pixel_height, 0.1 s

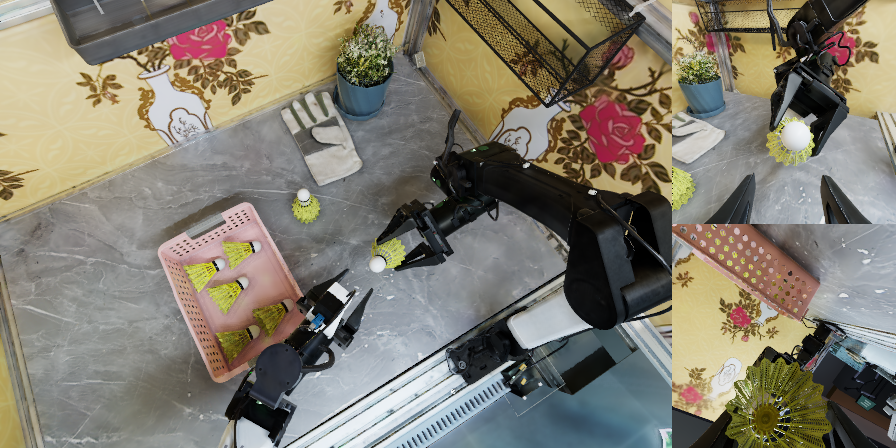R 106 598 162, -82 29 -49, 56 56 -61, 60. L 36 573 98, 64 8 76, 77 -1 -64, 49. Camera 754, 1 94 34, 100 -1 0

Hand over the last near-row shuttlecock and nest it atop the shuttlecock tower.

R393253154499500499496 L358285186503502499501
